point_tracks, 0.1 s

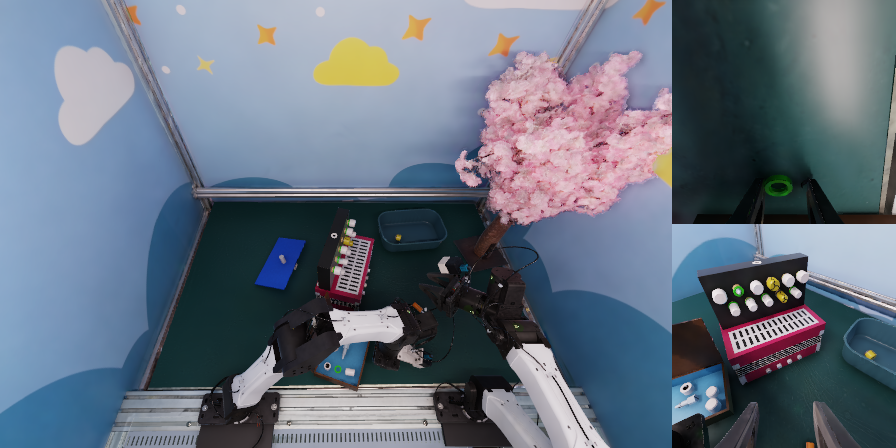R 241 152 769, -70 -26 67, 68 -54 50, 40. L 135 382 844, -7 65 75, -25 72 -65, 31. Camera 903, 1 -65 -76
0: (474.2, 302.0, 0.689)
1: (421.7, 289.3, 0.754)
2: (433.7, 274.6, 0.784)
10: (391.7, 342.3, 0.754)
11: (381.5, 366.1, 0.828)
12: (384.2, 348.0, 0.861)

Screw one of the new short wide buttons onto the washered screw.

0: (474.2, 301.9, 0.689)
1: (421.7, 289.4, 0.754)
2: (433.7, 274.6, 0.784)
10: (390.0, 342.2, 0.750)
11: (380.2, 365.2, 0.826)
12: (382.9, 346.8, 0.858)
